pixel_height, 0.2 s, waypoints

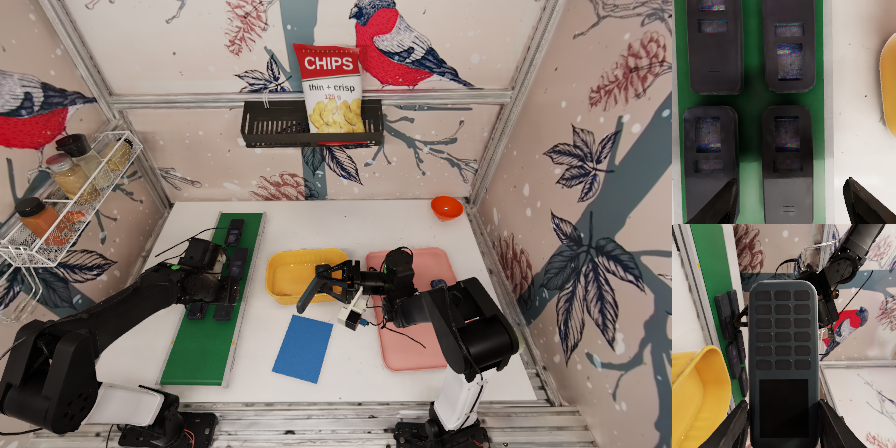R -40 661 421, -100 0 5, 0 -100 0, 45. L -316 762 448, 2 92 40, 100 -2 -2, 73. Camera 847, -1 74 68, 100 1 0

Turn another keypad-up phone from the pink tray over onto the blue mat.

R323281186500500500489 L221286128500504485513
